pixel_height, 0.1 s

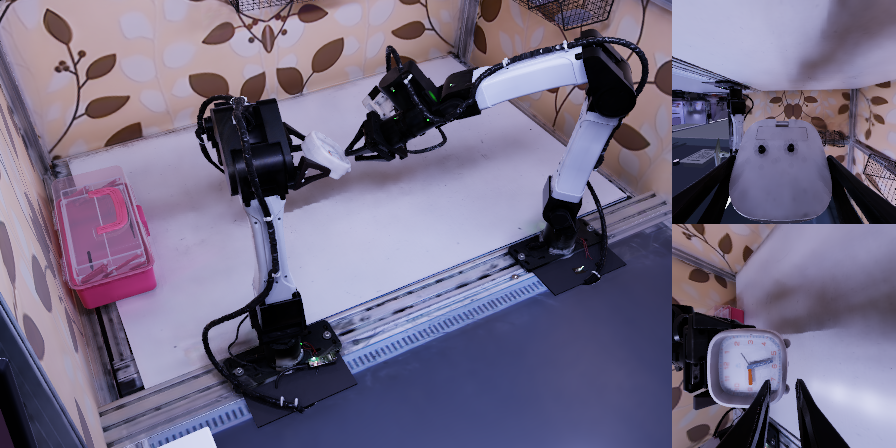R 40 784 1022, -73 66 19, 68 67 29, 23. L -40 785 1009, 87 35 34, -36 -1 93, 88. Camera 950, 0 69 72, 100 0 0

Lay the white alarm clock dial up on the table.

R350155155499502500501 L315158164500500500460
